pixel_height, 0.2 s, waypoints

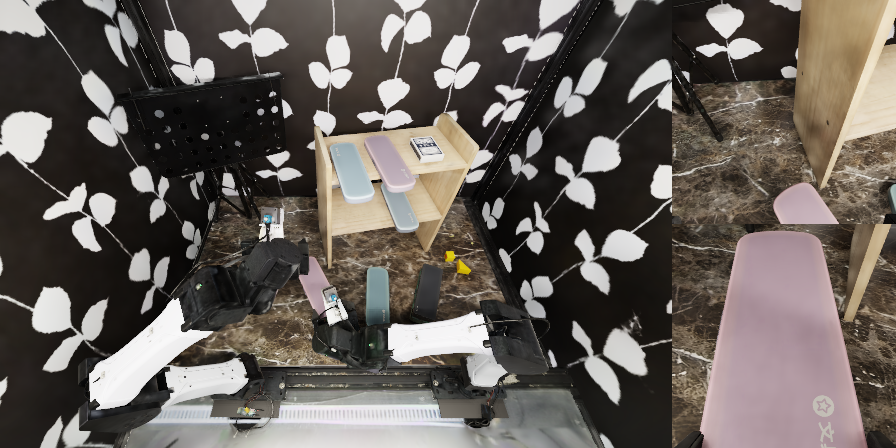R -12 739 303, -37 49 79, 91 2 41, 74. L -112 498 352, 6 44 90, 100 -1 -6, 88. Camera 887, 1 77 64, 100 -1 0

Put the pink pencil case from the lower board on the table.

R309310106503505503460 L282244389500500500501
